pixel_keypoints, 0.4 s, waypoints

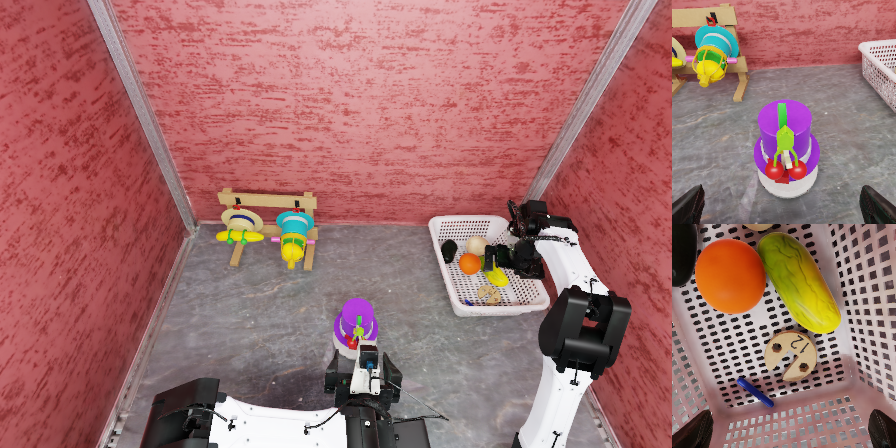R 464 130 929, 4 50 87, 97 17 -14, 90. L 51 272 681, 1 -50 87, 100 6 2, 91. Camera 888, 2 -69 -72

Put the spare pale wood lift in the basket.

R689538481647560485693572483 L528787500553702500496698500
